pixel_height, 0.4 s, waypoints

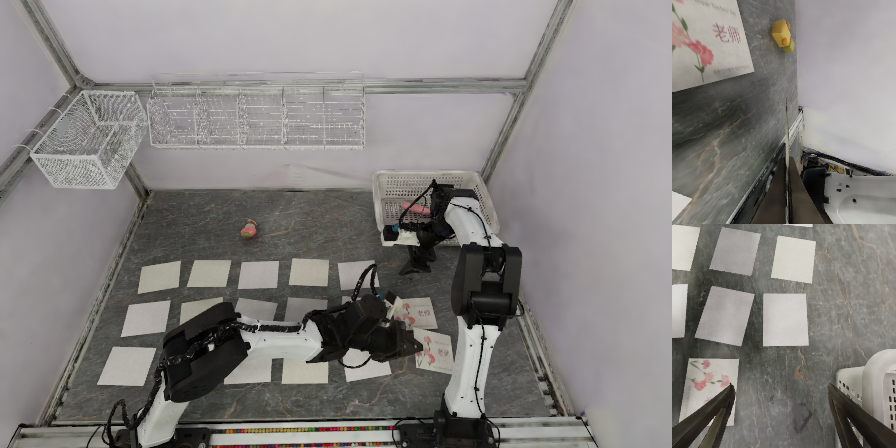R 178 787 527, -54 84 -2, -9 -4 99, 91. L 187 790 284, 90 44 -1, 44 -89 -8, 2. Camera 883, 1 78 63, 100 -1 0

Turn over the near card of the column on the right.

R374263054494499504501 L412353052490493504498
